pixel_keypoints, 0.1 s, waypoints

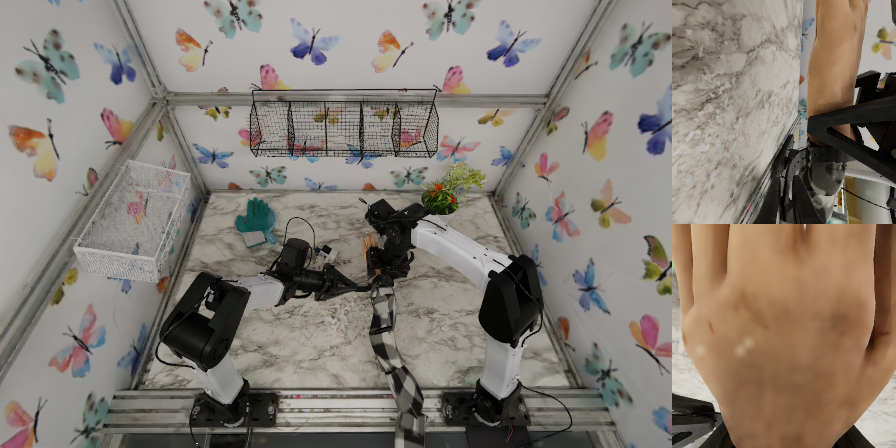R 121 141 849, -18 62 76, 98 10 15, 59. L 38 170 837, 94 20 27, 33 -60 -73, 7. Camera 881, 1 -63 -78

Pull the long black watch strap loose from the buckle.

R558540500537574503550577497 L471586502515594505512599497
